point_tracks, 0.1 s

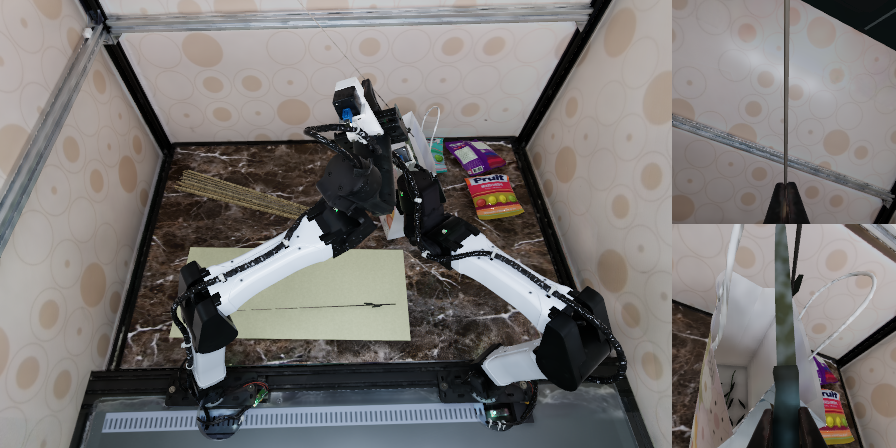R 179 -111 893, 13 -64 76, 88 -27 -38, 17. L 50 -213 638, -6 -97 23, 92 -14 -38, 0. Camera 985, 0 -53 -85
0: (418.2, 207.1, 0.802)
1: (408.9, 176.5, 0.900)
2: (425.1, 171.2, 0.886)
10: (373.5, 160.2, 0.611)
11: (373.6, 87.3, 0.635)
12: (361.3, 90.8, 0.642)

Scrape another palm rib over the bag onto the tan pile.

0: (421.0, 205.1, 0.804)
1: (415.6, 172.9, 0.898)
2: (424.4, 170.1, 0.890)
10: (361.2, 154.4, 0.572)
11: (360.5, 76.5, 0.594)
12: (347.9, 80.4, 0.602)
